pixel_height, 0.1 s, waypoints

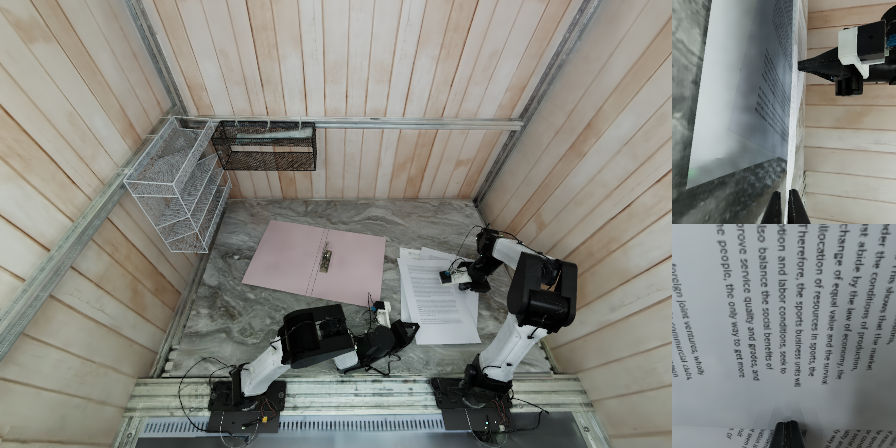R 440 859 439, -12 99 -2, -6 2 100, 0. L 245 840 299, 85 23 47, 24 -97 4, 6. Camera 876, 0 76 65, 100 -1 0

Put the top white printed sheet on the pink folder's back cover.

R462288013500499500500 L414328042502499497499
